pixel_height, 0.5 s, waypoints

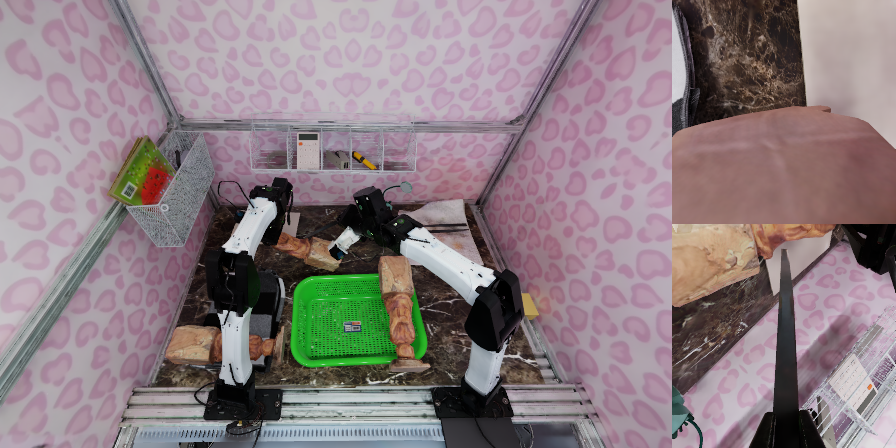R 14 637 554, -50 58 65, -67 -73 13, 15. L -230 745 580, -30 93 22, 16 -17 97, 53. Camera 889, -1 76 65, 100 1 0

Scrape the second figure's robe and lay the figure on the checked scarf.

R318214278506489506485 L269236144500500500460
